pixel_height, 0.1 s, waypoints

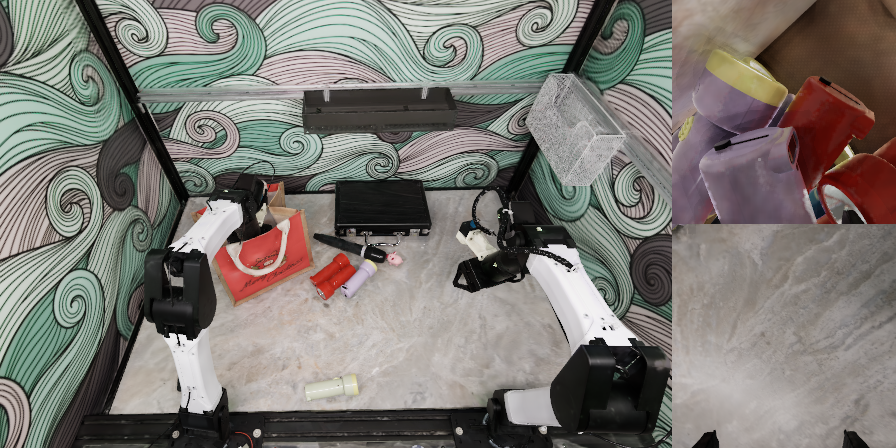R 287 711 441, -29 92 27, 91 18 37, 58. L -244 768 595, -8 96 27, 98 13 -16, 51. Camera 879, -2 75 66, 100 3 0

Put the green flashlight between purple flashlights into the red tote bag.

R468280168500500500501 L250221182527484501501
